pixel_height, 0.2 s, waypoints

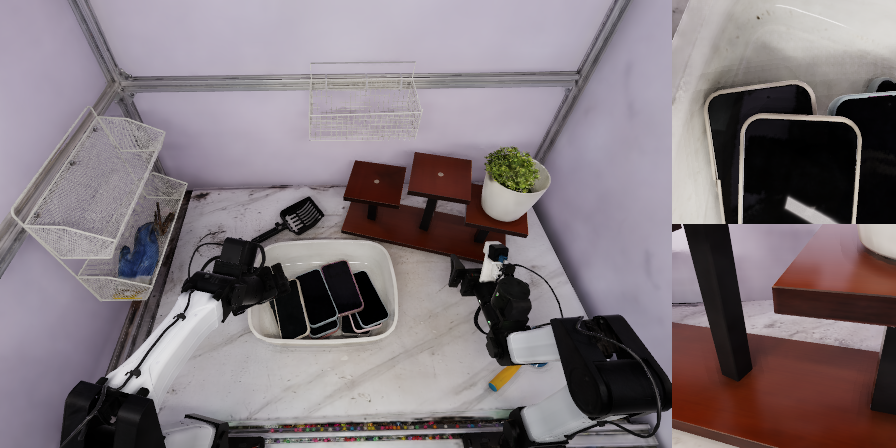R 332 753 509, -6 16 99, 100 5 5, 89. L -159 750 423, 20 85 48, 90 -36 25, 89. Camera 878, 0 77 64, 100 0 0

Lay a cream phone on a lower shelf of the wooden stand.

L268291125499500500500
